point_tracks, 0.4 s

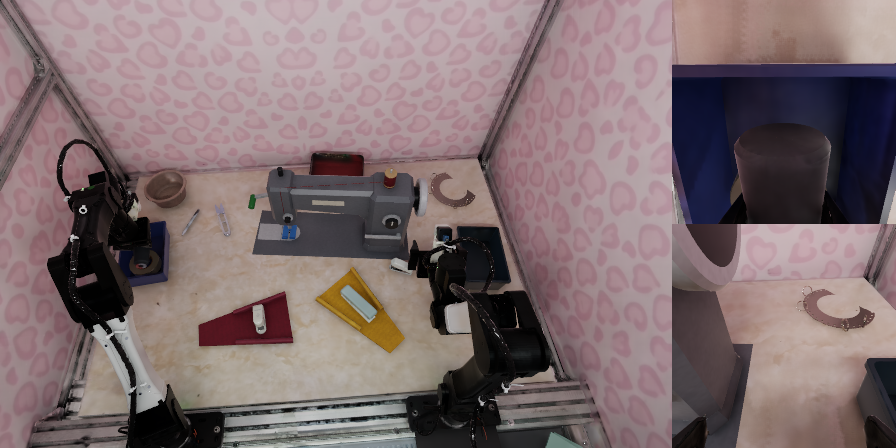R 251 55 1052, 3 -60 80, 100 1 -3, 92. L -520 57 1083, -2 45 89, 98 -16 10, 39. Camera 998, 0 -56 -83
0: (441.5, 278.3, 0.956)
1: (411.4, 245.1, 1.053)
2: (455.0, 245.5, 1.050)
10: (120.3, 225.1, 0.976)
11: (152.2, 243.5, 1.086)
12: (129.3, 247.2, 1.079)

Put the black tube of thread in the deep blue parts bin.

0: (441.5, 278.2, 0.956)
1: (411.4, 245.0, 1.053)
2: (455.0, 245.4, 1.050)
10: (122.1, 228.4, 0.983)
11: (146.2, 248.4, 1.089)
12: (138.5, 249.7, 1.087)
